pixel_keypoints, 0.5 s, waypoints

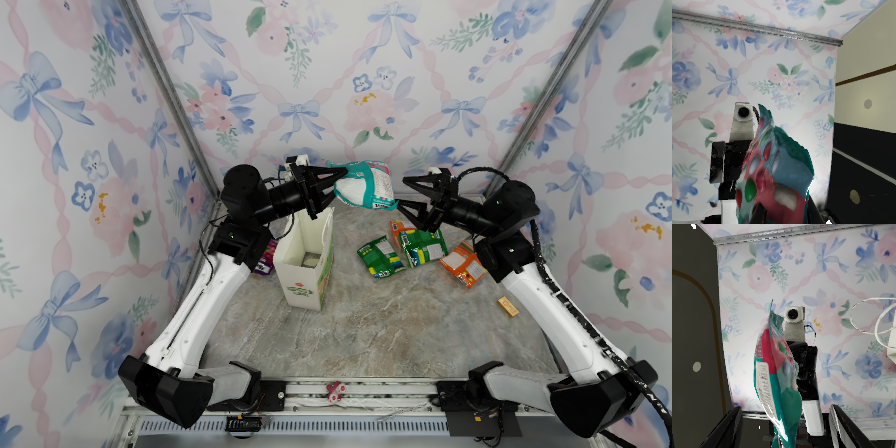R 137 -63 576, -94 -34 8, -17 64 75, 60. L 12 -93 559, 91 -39 13, -19 -67 -72, 21. Camera 887, 1 -62 -78

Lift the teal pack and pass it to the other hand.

R629485482580429472564474485 L450464503505418507508440499
